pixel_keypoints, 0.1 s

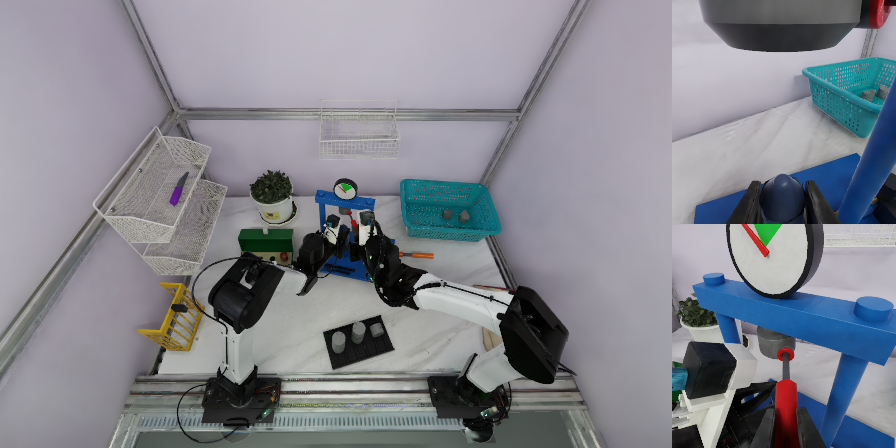R 60 16 796, -29 -60 75, 96 -22 20, 14. L 23 18 919, 54 -57 62, 84 43 -34, 28. Camera 869, 0 -63 -77

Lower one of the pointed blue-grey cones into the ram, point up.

R537551500517509502524507498 L487545510511517516502510512
